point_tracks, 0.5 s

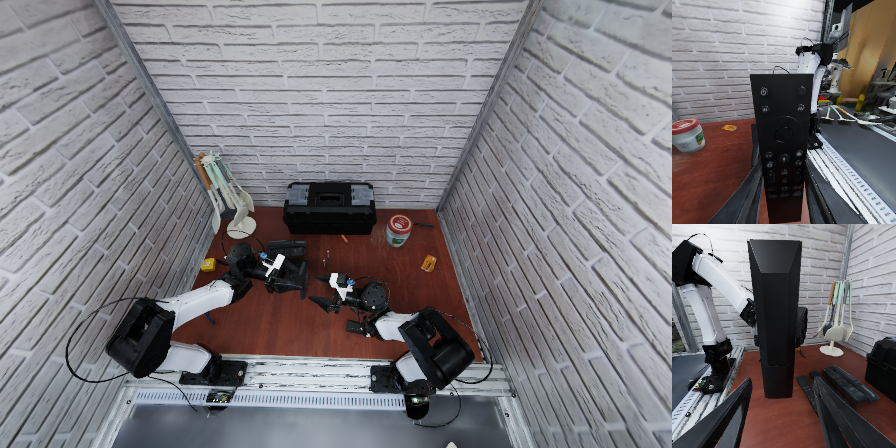R -63 201 755, -97 -25 6, 23 -75 62, 65. L -108 172 728, 97 20 -16, -26 74 -62, 40. Camera 932, -1 -64 -77
0: (352.9, 298.2, 0.748)
1: (311.8, 300.7, 0.729)
2: (319.5, 276.0, 0.781)
10: (264.0, 271.7, 0.747)
11: (296.8, 289.8, 0.709)
12: (303.8, 272.2, 0.747)

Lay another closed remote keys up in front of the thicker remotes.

0: (361.3, 288.6, 0.803)
1: (324.1, 288.7, 0.798)
2: (328.9, 272.3, 0.837)
10: (254.8, 270.3, 0.752)
11: (288.8, 288.9, 0.738)
12: (294.2, 274.9, 0.770)
